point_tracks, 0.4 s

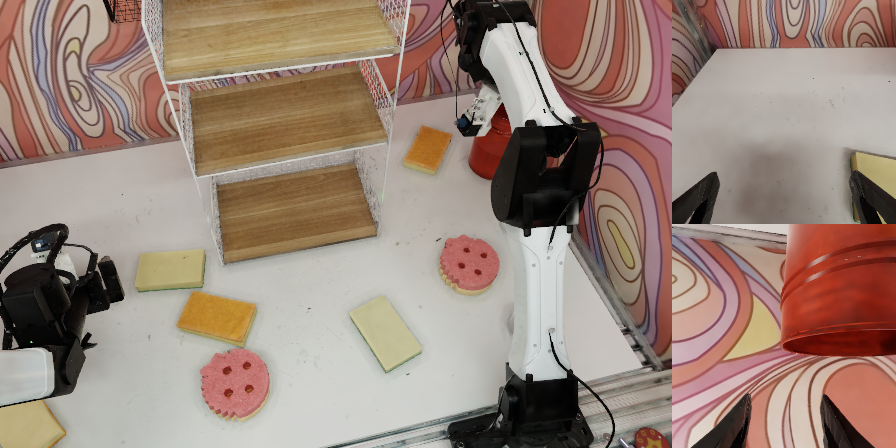R 343 -221 871, 73 18 66, -34 -75 57, 48. L -422 75 815, -30 -44 85, 95 -22 22, 95. Camera 789, -1 -59 -81
0: (498.3, 70.5, 0.791)
1: (545.0, 109.0, 0.852)
2: (522.9, 85.0, 0.890)
10: (64.4, 313.3, 0.714)
11: (113.2, 261.5, 0.828)
12: (37.4, 278.7, 0.803)

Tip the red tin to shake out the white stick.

0: (498.3, 78.1, 0.804)
1: (544.3, 115.6, 0.864)
2: (522.9, 91.9, 0.903)
